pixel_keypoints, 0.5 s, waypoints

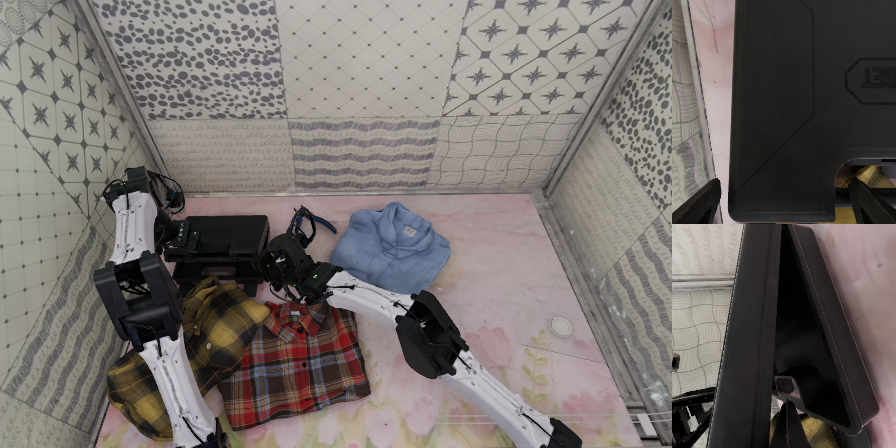R -200 95 984, -70 -12 70, 37 78 50, 0. L -384 62 960, 1 48 88, 100 -2 -1, 93. Camera 893, -1 -64 -77

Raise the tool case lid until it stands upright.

L321501453358534466318522465
